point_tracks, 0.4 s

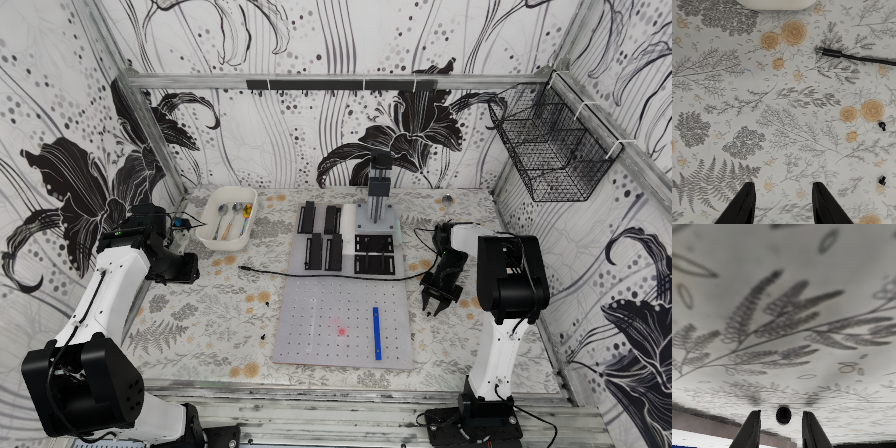R 259 232 915, -20 85 49, 84 40 -36, 25. L -360 123 815, 3 35 94, 100 3 -4, 38. Camera 869, -2 -65 -76
0: (446.6, 275.0, 0.857)
1: (423.2, 305.1, 0.923)
2: (438.6, 313.2, 0.907)
10: (162.6, 262.6, 0.703)
11: (199.7, 275.1, 0.814)
12: (176.4, 274.3, 0.816)

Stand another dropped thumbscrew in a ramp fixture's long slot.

0: (446.1, 277.0, 0.858)
1: (422.8, 306.9, 0.925)
2: (438.2, 315.0, 0.909)
10: (162.6, 262.6, 0.702)
11: (199.8, 275.1, 0.813)
12: (176.3, 274.3, 0.816)
